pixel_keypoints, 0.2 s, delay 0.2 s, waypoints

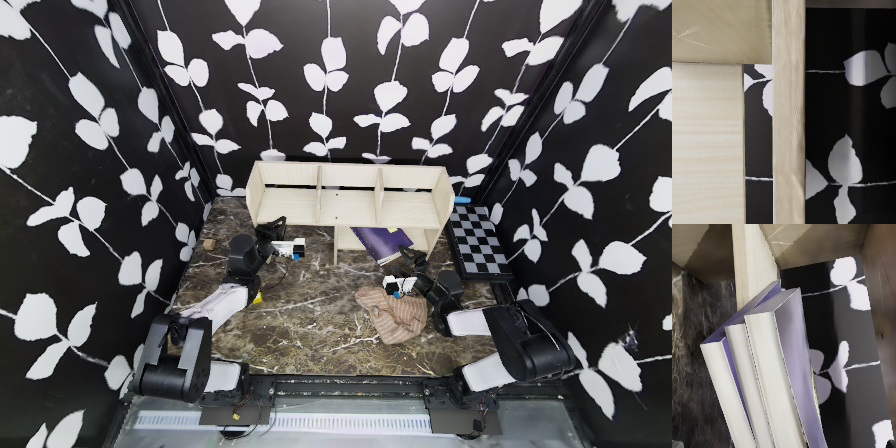R 197 113 872, -56 -58 59, 13 -76 -63, 92. L -162 -5 835, 41 -68 61, -3 66 75, 12. Camera 893, 2 -63 -78

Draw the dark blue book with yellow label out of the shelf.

R595584508566562522581521531 L426544510448505507448498519
